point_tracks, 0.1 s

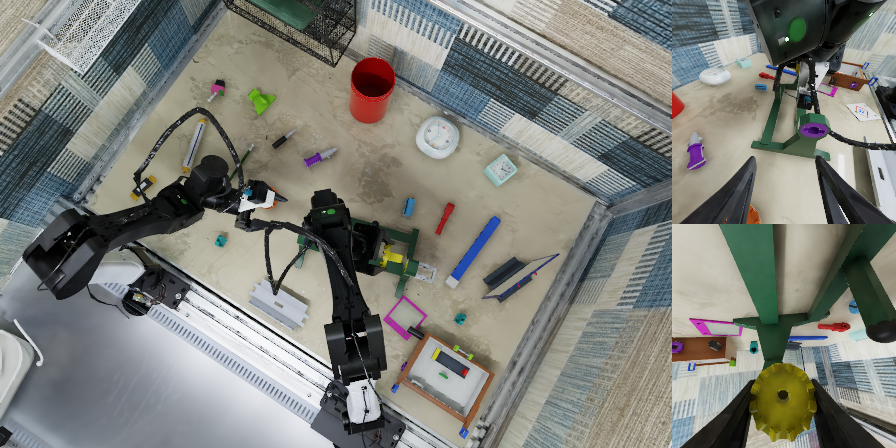R 111 70 1079, 71 24 66, 26 -96 7, 57. L -130 -25 1091, 91 24 33, -15 96 -25, 61. Camera 1189, 0 -18 -98
0: (348.6, 243.9, 0.999)
1: (381.2, 271.7, 1.076)
2: (389.7, 238.7, 1.082)
10: (226.6, 199.7, 1.050)
11: (275.4, 230.0, 1.080)
12: (282.0, 196.4, 1.101)

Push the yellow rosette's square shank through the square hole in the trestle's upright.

0: (351.1, 245.4, 1.005)
1: (384.7, 268.3, 1.079)
2: (388.6, 253.4, 1.086)
10: (230.1, 204.3, 1.053)
11: (277.9, 236.3, 1.075)
12: (286.7, 202.8, 1.091)
